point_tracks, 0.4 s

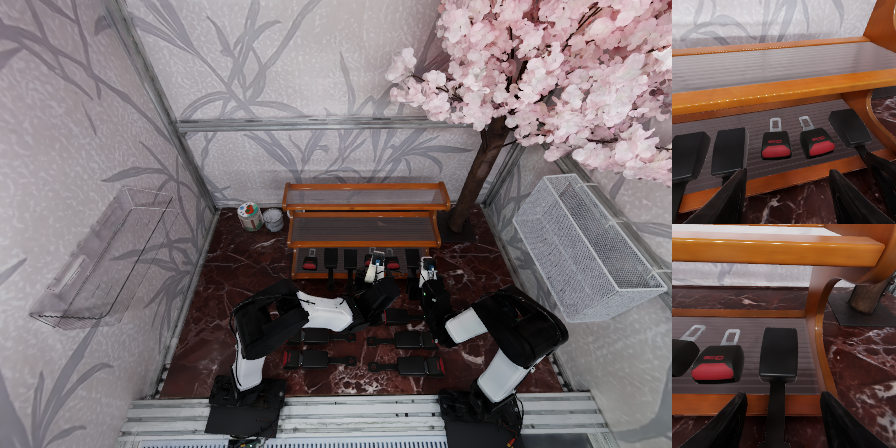R 275 164 946, 2 -50 87, 100 -2 -3, 62. L 123 142 893, 20 -49 85, 98 16 -15, 64. Camera 905, -1 -63 -77
0: (429.1, 300.2, 0.842)
1: (407.0, 273.8, 0.947)
2: (432.2, 273.5, 0.944)
10: (371.8, 296.9, 0.791)
11: (389.2, 272.2, 0.887)
12: (362.2, 267.3, 0.899)

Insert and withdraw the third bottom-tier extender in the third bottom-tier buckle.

0: (433.0, 301.5, 0.801)
1: (409.0, 273.4, 0.905)
2: (435.0, 273.2, 0.904)
10: (371.9, 297.0, 0.791)
11: (389.3, 272.1, 0.887)
12: (362.2, 267.3, 0.899)
